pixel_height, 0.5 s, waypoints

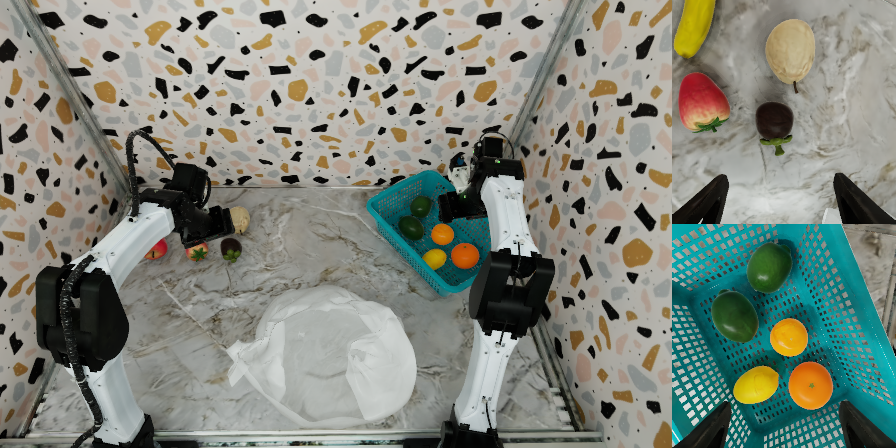R 311 721 624, -4 93 37, 99 -2 16, 79. L -280 746 577, 12 90 42, 95 -23 22, 77. Camera 888, 1 77 63, 100 -1 0

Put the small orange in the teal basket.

R458211179503500500501 L217234142500500500501
